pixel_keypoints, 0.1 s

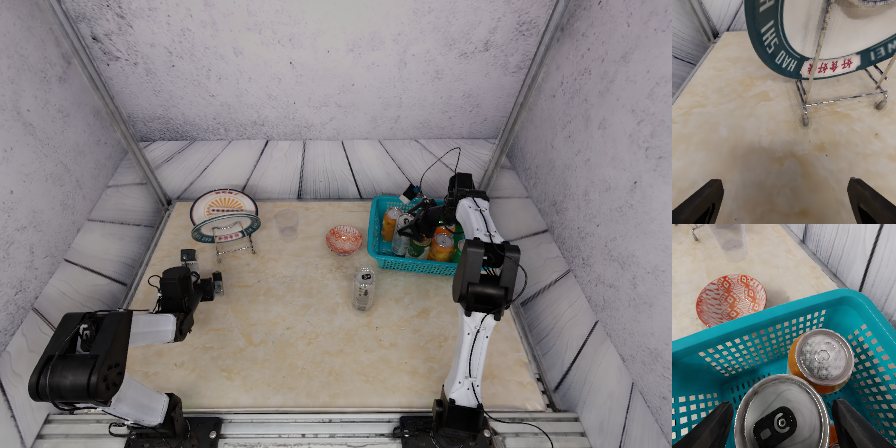R 211 -4 995, -66 15 73, 49 -65 58, 70. L -390 149 958, -12 -31 94, 99 -4 12, 88. Camera 884, -1 -66 -75

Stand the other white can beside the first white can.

R605490506563517503575485508 L353610500
